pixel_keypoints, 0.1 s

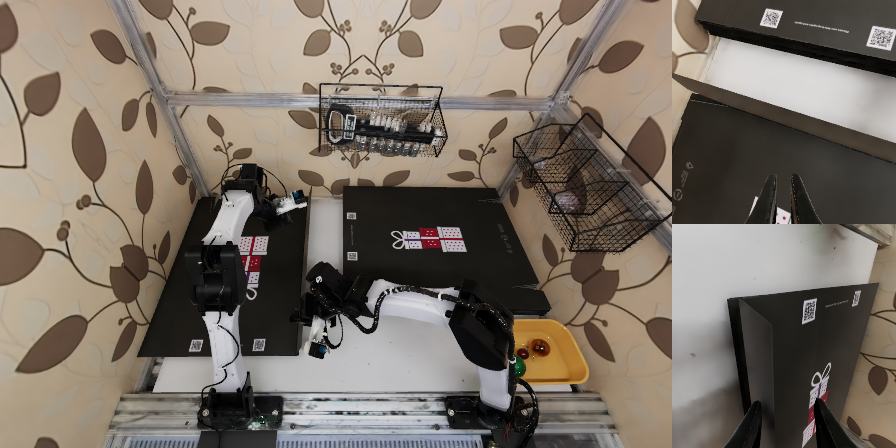R -97 257 817, -68 49 55, -73 -43 -53, 35. L -149 -10 955, 47 28 84, 31 84 -45, 9. Camera 885, 1 -64 -77

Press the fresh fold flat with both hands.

R479624502465651512443641509 L428482521454502522453495517
